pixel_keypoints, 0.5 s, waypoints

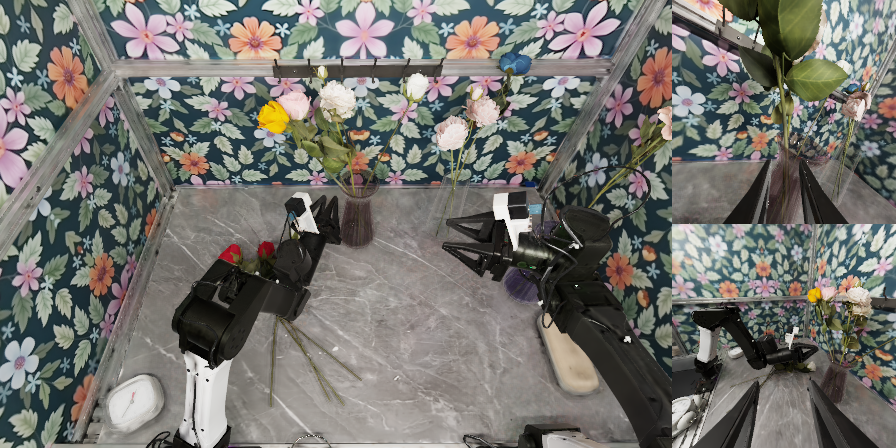R 200 20 673, -95 -23 20, 31 -72 62, 50. L -17 -50 898, 33 -87 36, 85 11 -52, 29. Camera 886, 0 -63 -77

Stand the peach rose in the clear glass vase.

R690543500614539502619497498 L460566403488489424466492430
